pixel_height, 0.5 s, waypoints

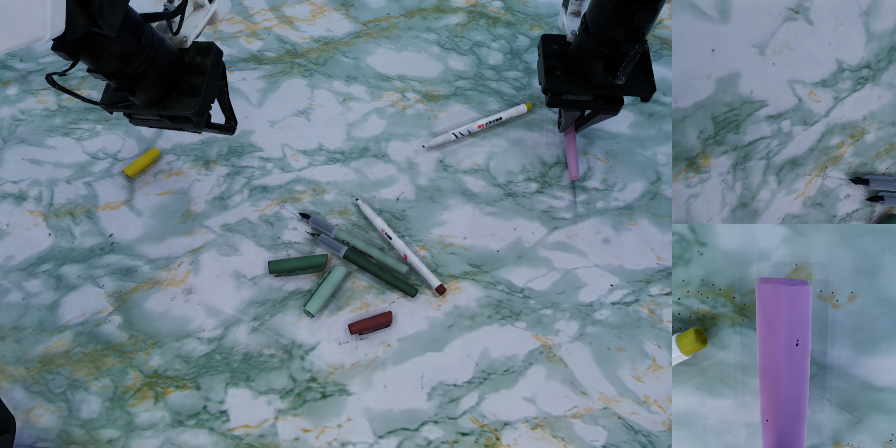R 242 669 505, -3 100 0, 100 3 -5, 10. L -113 607 457, 40 91 14, 89 -34 -31, 34. Camera 707, 0 87 50, 100 0 0

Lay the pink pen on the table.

R573130019499504497490 L153128085493539535501
